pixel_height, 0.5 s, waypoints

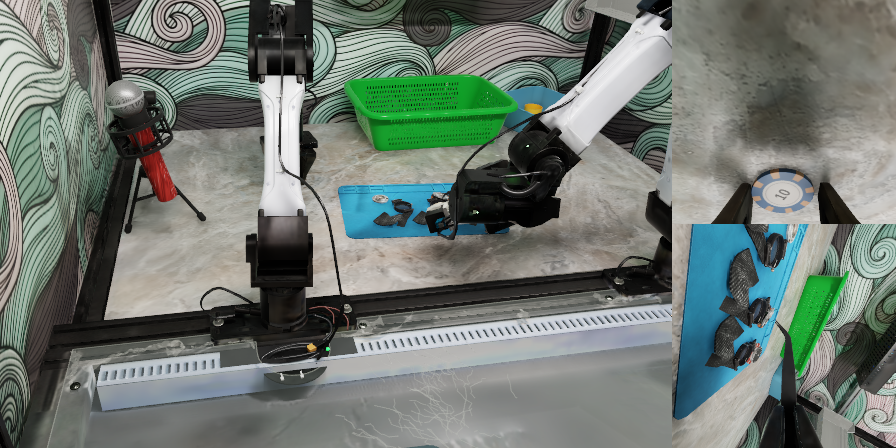R 242 462 897, -16 35 92, -36 -89 28, 8. L -83 545 1090, 0 100 -1, 94 0 34, 45. Camera 557, 1 51 86, 100 -2 0

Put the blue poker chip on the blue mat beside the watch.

R476190096500500500492 L289181012500500500486
